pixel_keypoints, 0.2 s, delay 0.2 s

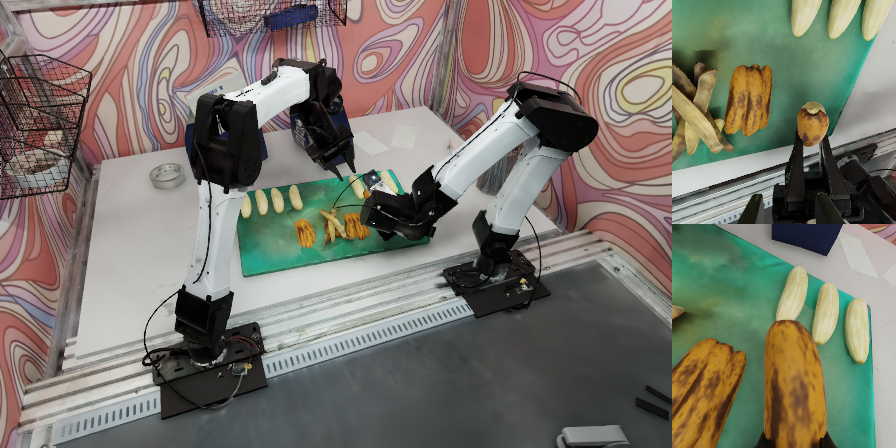R 114 -31 993, -20 -19 96, 82 -57 6, 24. L 21 -118 951, 45 69 56, 83 -55 1, 30. Camera 709, -1 -74 -67

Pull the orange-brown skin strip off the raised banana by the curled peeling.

R556493493533477491546464488 L491358500525411500504433501
